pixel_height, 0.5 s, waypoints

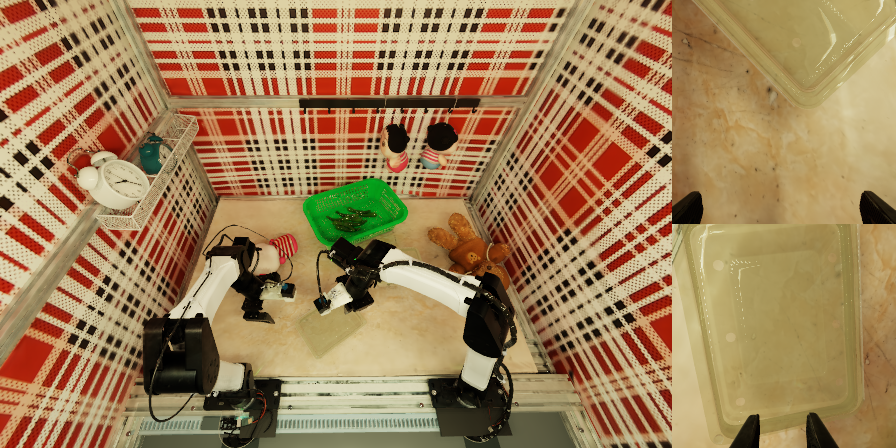R 31 752 317, -26 96 -12, -49 -2 87, 29. L -174 768 325, 44 89 -9, -15 -3 -99, 91. Camera 880, 0 77 64, 100 -1 0

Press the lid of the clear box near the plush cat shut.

R345308134496497501501 L275304117501501498501
